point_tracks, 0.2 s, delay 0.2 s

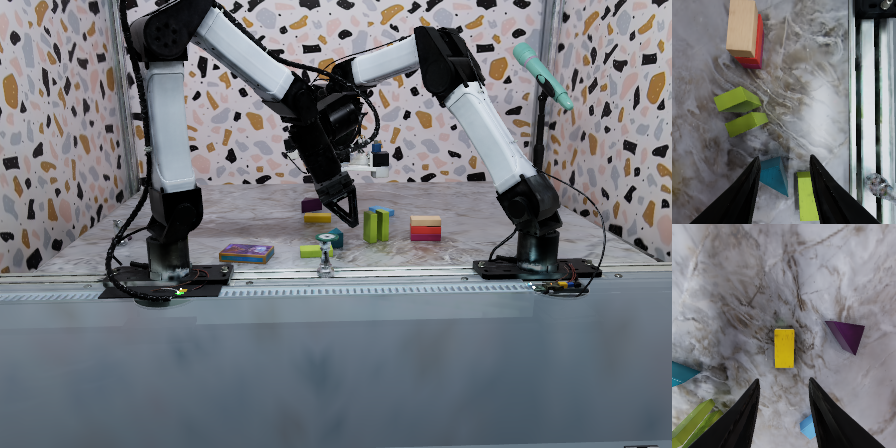R -20 -83 1235, -25 93 27, 3 -27 96, 50. L 28 -14 1055, 46 84 28, 9 27 -96, 50. Camera 347, 0 -96 -28
0: (340.5, 134.0, 1.203)
1: (326.2, 190.1, 1.202)
2: (327.7, 183.7, 1.269)
10: (321.2, 160.8, 1.021)
11: (352.7, 221.3, 1.021)
12: (348.6, 211.8, 1.088)

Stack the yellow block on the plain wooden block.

0: (336.2, 139.3, 1.205)
1: (321.3, 195.2, 1.205)
2: (323.2, 188.1, 1.273)
10: (319.3, 157.0, 1.021)
11: (353.9, 215.8, 1.023)
12: (349.0, 206.2, 1.090)
